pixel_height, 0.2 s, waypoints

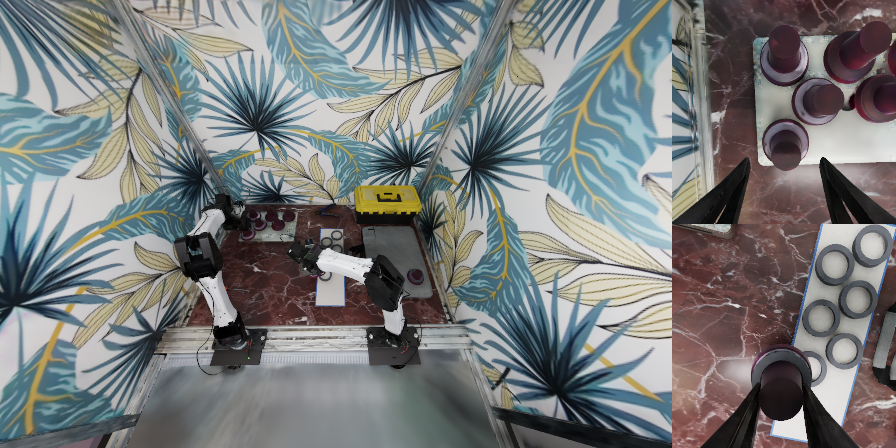R -88 794 372, -7 93 36, 97 -2 23, 40. L -474 799 599, 1 92 38, 100 0 -1, 70. Camera 888, 1 79 62, 100 -2 0

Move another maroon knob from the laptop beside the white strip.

R320264109504499505460 L244229075499499500501
